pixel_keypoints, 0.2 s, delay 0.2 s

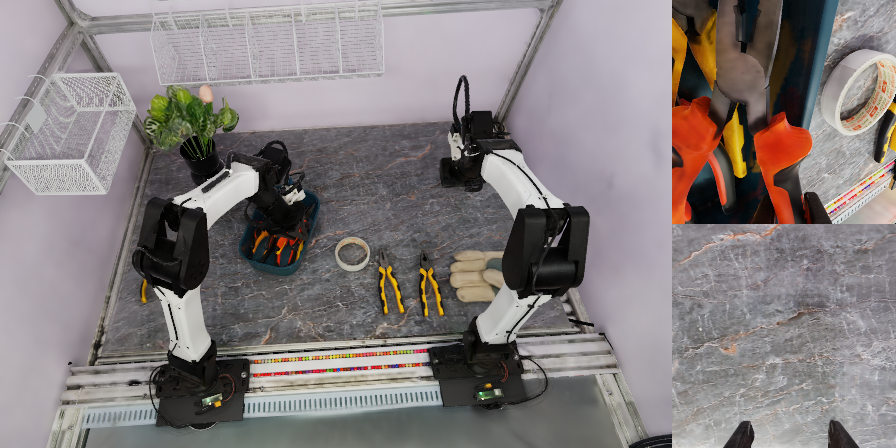R 295 -118 967, -2 6 100, 100 -5 2, 40. L -87 30 939, 46 60 66, 87 -16 -46, 14. Camera 898, -1 -53 -85

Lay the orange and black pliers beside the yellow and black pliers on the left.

R632416500603432500628430500 L455475429463507479454504463
